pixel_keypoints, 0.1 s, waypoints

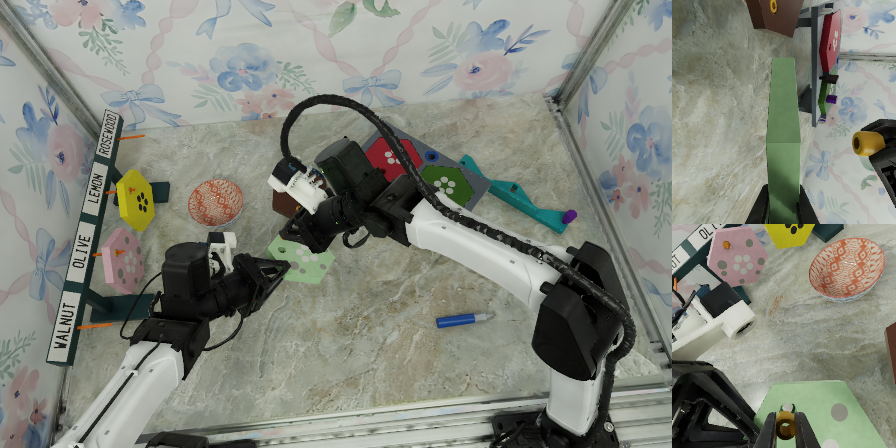R -81 13 744, -75 25 61, 40 -56 73, 12. L -95 79 761, 70 -28 66, 34 -67 -65, 15. Camera 853, -2 -47 -88

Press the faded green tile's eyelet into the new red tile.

R507474484450508490455498478 L388613511448571520445582506
